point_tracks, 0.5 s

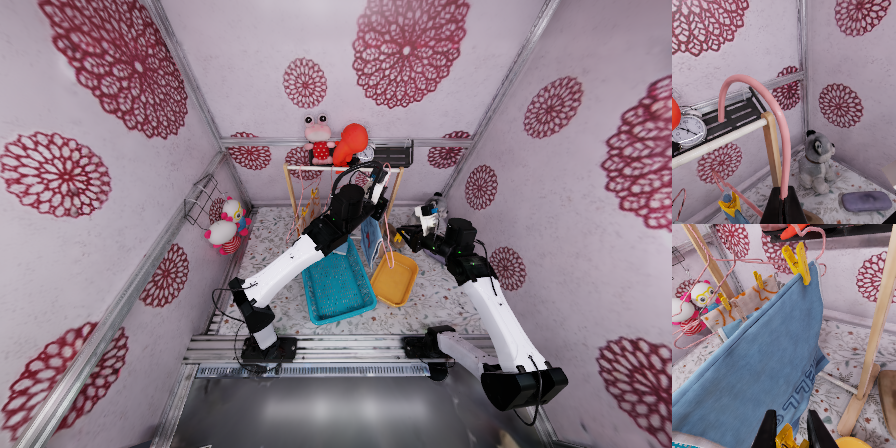R 231 20 692, -63 -34 70, 78 -29 56, 19. L 144 -103 599, 66 -56 50, 74 58 -34, 4. Camera 891, 0 -63 -77
0: (435.8, 243.8, 0.609)
1: (398.7, 231.4, 0.681)
2: (405.3, 228.0, 0.703)
10: (359.6, 210.9, 0.540)
11: (386.8, 191.9, 0.595)
12: (380.4, 187.8, 0.603)

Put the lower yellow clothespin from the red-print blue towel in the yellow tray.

0: (423.2, 258.9, 0.692)
1: (400.3, 258.5, 0.804)
2: (408.3, 256.4, 0.813)
10: (359.6, 210.9, 0.540)
11: (386.3, 191.6, 0.596)
12: (380.8, 188.1, 0.603)
